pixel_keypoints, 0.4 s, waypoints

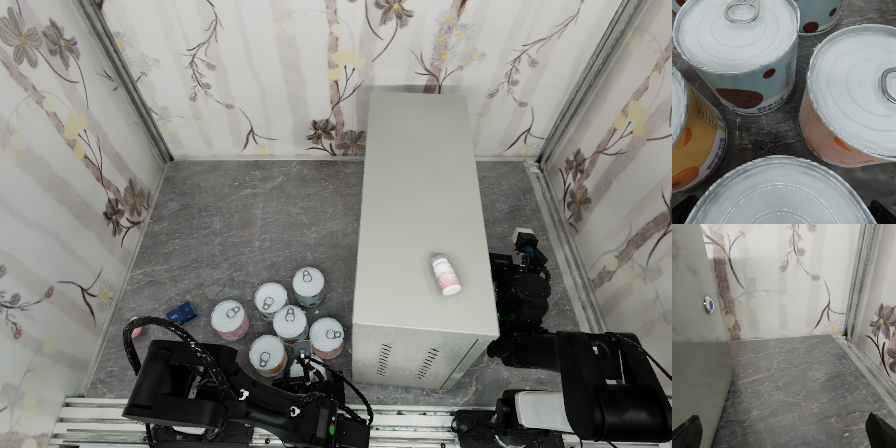R 371 39 885, 14 -77 62, 99 12 -8, 94. L -59 322 860, -8 -19 98, 99 -11 6, 93. Camera 926, -2 -56 -83

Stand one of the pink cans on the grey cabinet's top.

R673597500 L473777500498718500448727500
